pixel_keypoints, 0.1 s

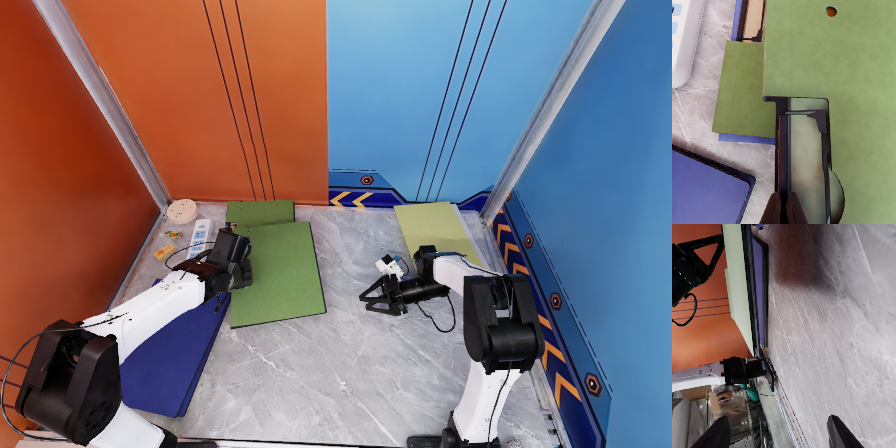R 81 197 794, -94 29 19, 33 60 73, 55. L -268 131 841, -14 9 99, 98 -13 15, 6. Camera 835, 1 -65 -76

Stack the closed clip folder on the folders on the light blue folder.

R578598500527605496535626503 L388556532404553528397553530
